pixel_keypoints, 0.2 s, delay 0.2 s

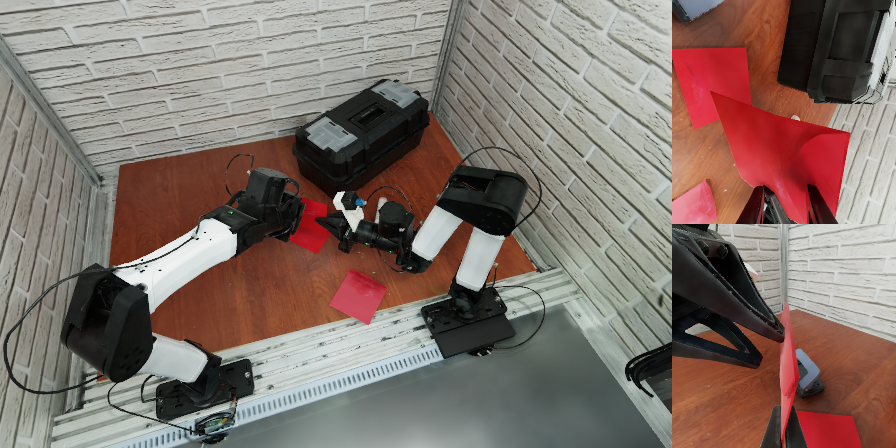R -34 -10 905, -93 -28 25, 37 -74 56, 2. L -86 -31 877, 36 -16 92, 30 -91 -27, 26. Camera 877, 0 -60 -80

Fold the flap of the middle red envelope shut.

R534515499485497499488491495 L437491500466465499461497501
